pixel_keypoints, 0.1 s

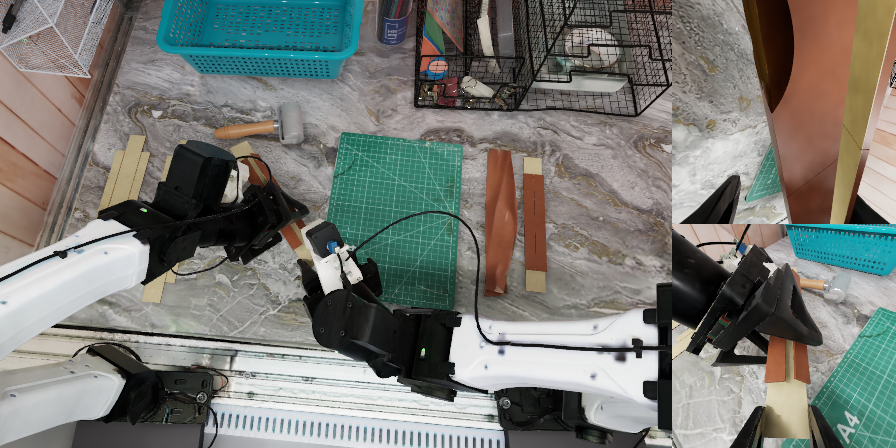R -30 50 638, -50 -50 71, 84 -47 26, 29. L -75 0 696, 63 1 77, 64 -57 -51, 64. Camera 721, -4 -36 -93

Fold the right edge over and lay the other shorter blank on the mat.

R535626508477548502489540495 L384506517467469491443512504
